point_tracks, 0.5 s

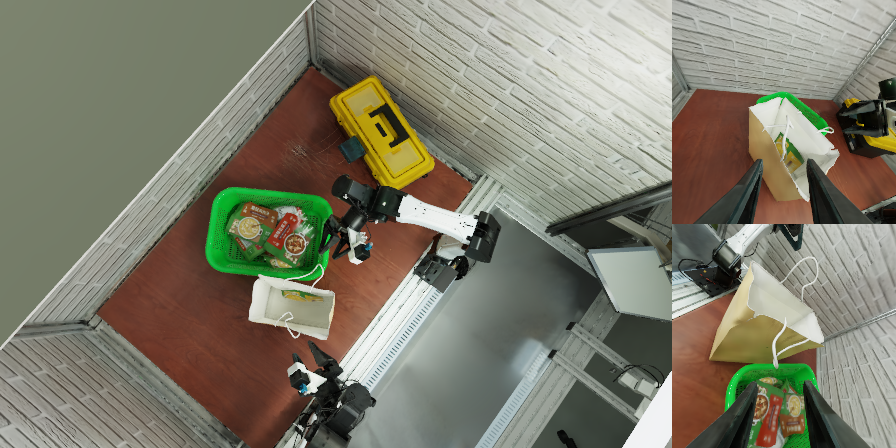R -17 75 1172, -59 78 23, -70 -35 -62, 45. L -76 309 1064, -52 -71 48, 75 -64 -14, 44. Camera 1443, 0 -17 -98
0: (356.6, 217.0, 1.144)
1: (338.2, 255.9, 1.192)
2: (320.7, 248.4, 1.152)
10: (329.8, 396.6, 1.007)
11: (314.4, 344.0, 1.060)
12: (294.6, 360.0, 1.069)

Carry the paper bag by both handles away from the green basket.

0: (351.5, 224.9, 1.157)
1: (333.7, 263.1, 1.206)
2: (315.8, 255.7, 1.165)
10: (323.4, 388.1, 1.017)
11: (308.7, 336.3, 1.070)
12: (288.8, 352.3, 1.078)
